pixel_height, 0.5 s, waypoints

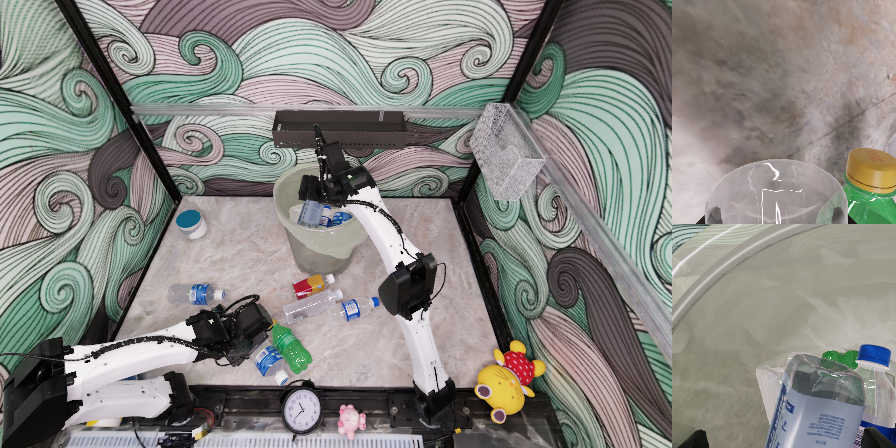R -62 610 625, -43 71 56, 90 42 15, 78. L -220 825 282, 7 94 33, 71 -28 64, 59. Camera 879, 0 76 64, 100 0 0

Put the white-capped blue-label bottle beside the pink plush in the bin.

R328190353529455473509 L254317142510503494493
